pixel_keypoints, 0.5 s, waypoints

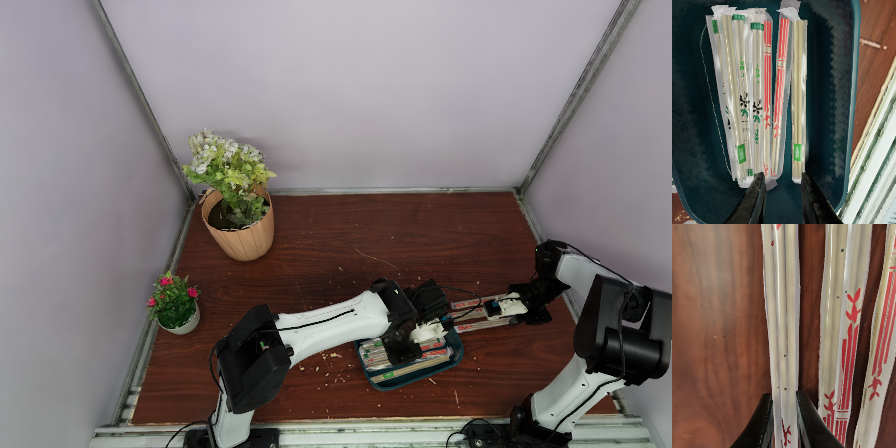R 454 245 917, -15 66 74, -16 -75 64, 14. L 143 279 786, 20 59 78, 26 74 -62, 24. Camera 896, -1 -62 -78

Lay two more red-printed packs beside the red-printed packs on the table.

R702605505680653501671627510 L581677536585717533575685535
